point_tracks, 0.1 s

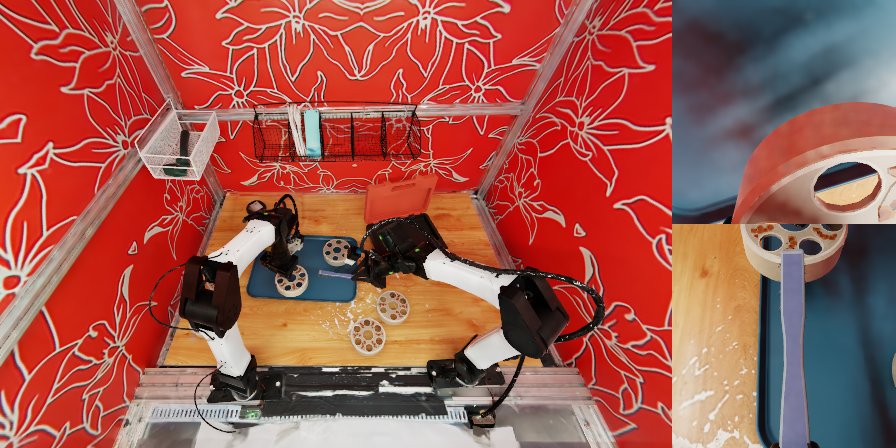R 59 158 820, -74 38 56, 9 -76 64, 12. L -171 160 879, -1 66 75, 88 37 -32, 41. Camera 865, -2 -64 -77
0: (389.0, 264.3, 0.753)
1: (355.2, 281.0, 0.810)
2: (355.7, 271.6, 0.830)
10: (277.6, 251.9, 0.789)
11: (291.1, 277.6, 0.869)
12: (275.8, 269.6, 0.888)

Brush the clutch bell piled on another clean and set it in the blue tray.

0: (387.6, 268.4, 0.742)
1: (353.4, 282.1, 0.804)
2: (353.9, 276.1, 0.817)
10: (285.0, 248.6, 0.780)
11: (296.3, 272.4, 0.866)
12: (286.2, 266.8, 0.880)
